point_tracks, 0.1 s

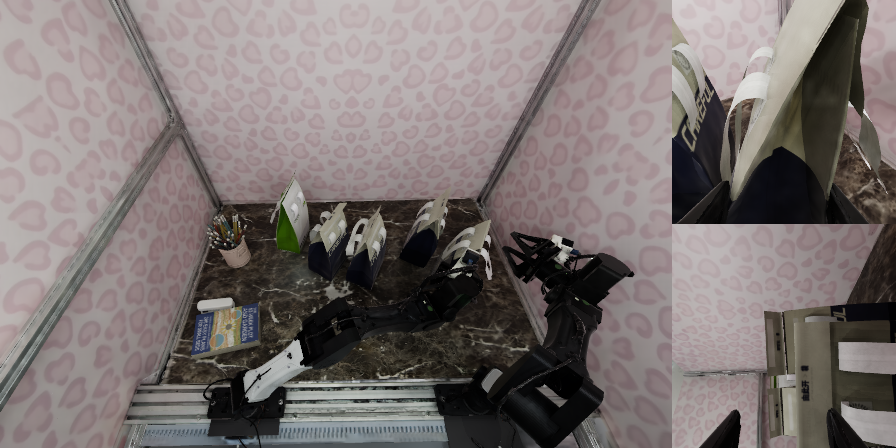R 457 50 729, -48 -62 63, 8 68 73, 52. L 362 119 812, 53 -51 68, 84 44 -32, 60. Camera 893, -1 -64 -77
0: (556.3, 277.2, 0.653)
1: (516.9, 234.3, 0.702)
2: (506.5, 251.8, 0.755)
10: (450.4, 292.8, 0.730)
11: (474.3, 271.7, 0.799)
12: (447.4, 258.4, 0.825)

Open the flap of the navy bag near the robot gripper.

0: (556.7, 276.9, 0.652)
1: (517.2, 233.9, 0.701)
2: (506.6, 251.8, 0.754)
10: (450.8, 291.9, 0.728)
11: (471.4, 268.4, 0.799)
12: (450.4, 258.7, 0.819)
